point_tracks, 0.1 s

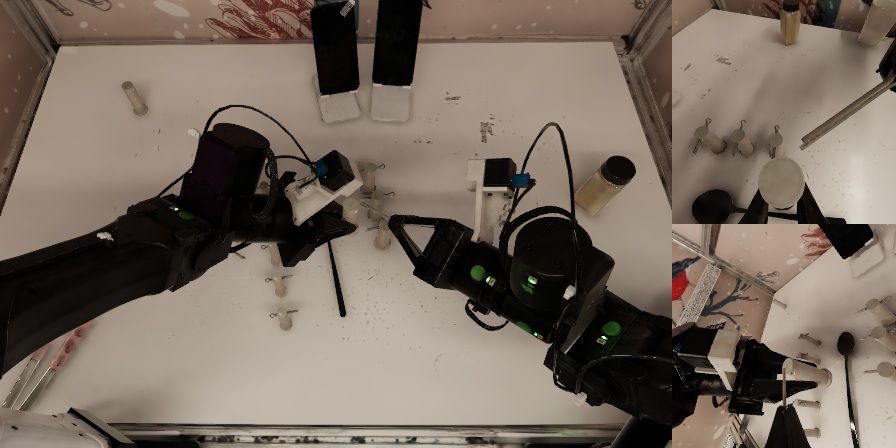R 74 2 557, -71 -45 54, 53 16 83, 3. L 10 -4 635, 82 3 58, 29 85 -45, 19. Camera 700, -1 -44 -90
0: (492.5, 278.6, 0.492)
1: (396.1, 223.8, 0.548)
2: (404.4, 226.8, 0.567)
10: (261.0, 218.2, 0.566)
11: (348.3, 234.0, 0.626)
12: (339.6, 208.8, 0.644)

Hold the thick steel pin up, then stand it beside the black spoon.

0: (494.2, 285.8, 0.497)
1: (400.3, 231.1, 0.557)
2: (407.9, 233.8, 0.573)
10: (261.3, 216.6, 0.565)
11: (347.3, 224.5, 0.628)
12: (342.8, 211.4, 0.637)
